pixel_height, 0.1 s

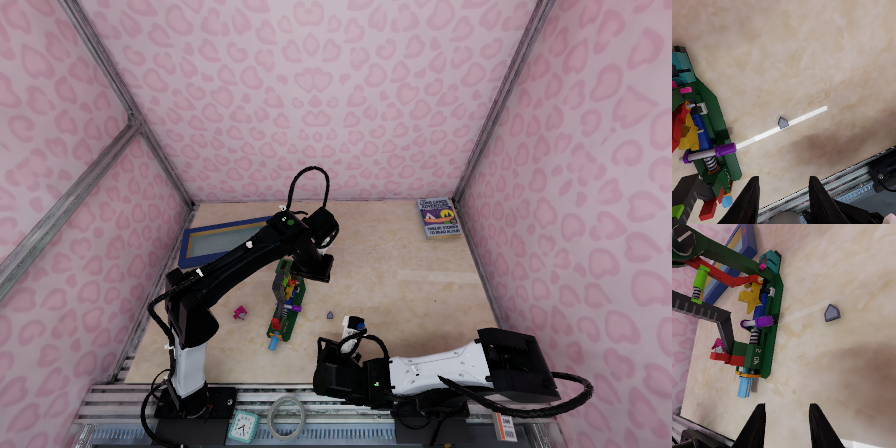R -41 785 238, -44 56 70, 77 64 -3, 31. L -56 703 391, 22 97 3, 92 -20 -34, 36. Camera 884, -1 77 64, 100 2 0

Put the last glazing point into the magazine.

R326342103501500501501 L325287139497484507501
